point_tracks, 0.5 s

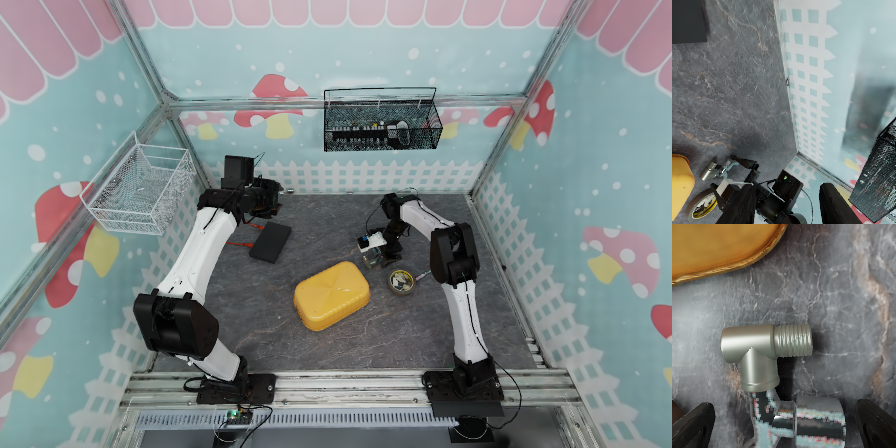R 154 111 1006, -31 70 64, -33 -71 62, 89. L -165 -77 801, 34 -13 93, 13 -97 -19, 42. Camera 880, 0 -62 -78
0: (393.4, 231.9, 0.930)
1: (385.2, 266.8, 0.972)
2: (372.4, 243.3, 1.040)
10: (253.1, 199.0, 0.689)
11: (279.9, 186.3, 0.795)
12: (277.8, 207.7, 0.807)

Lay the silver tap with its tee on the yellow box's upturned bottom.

0: (393.0, 232.3, 0.938)
1: (384.2, 264.2, 0.990)
2: (374.0, 244.4, 1.046)
10: (253.1, 199.0, 0.689)
11: (279.9, 186.2, 0.795)
12: (277.8, 207.7, 0.807)
